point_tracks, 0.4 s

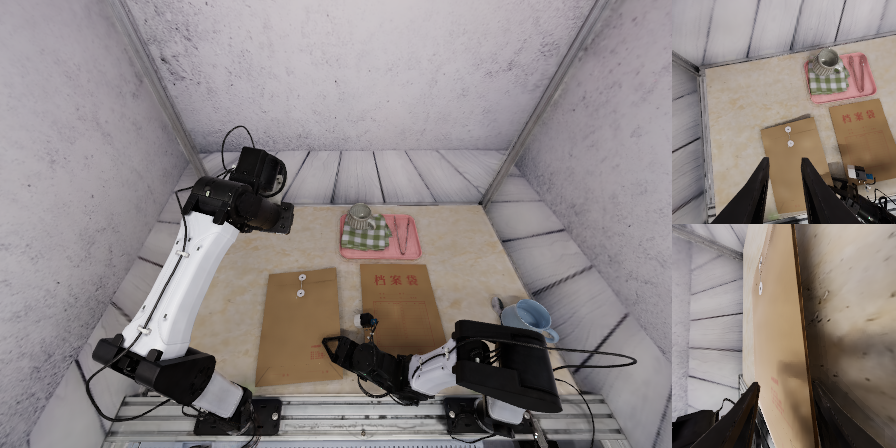R -10 339 720, -71 -6 70, 55 58 60, 50. L -135 -8 624, 11 12 99, 98 13 -13, 30. Camera 802, -1 -66 -75
0: (366.4, 363.9, 0.636)
1: (325.3, 341.2, 0.699)
2: (339.2, 348.7, 0.741)
10: (260.8, 212.9, 0.506)
11: (290.4, 222.1, 0.621)
12: (270.8, 219.5, 0.627)

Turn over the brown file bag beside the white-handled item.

0: (387.7, 355.6, 0.629)
1: (342.6, 339.4, 0.689)
2: (356.9, 345.8, 0.732)
10: (260.8, 212.9, 0.506)
11: (290.5, 222.1, 0.621)
12: (270.8, 219.4, 0.627)
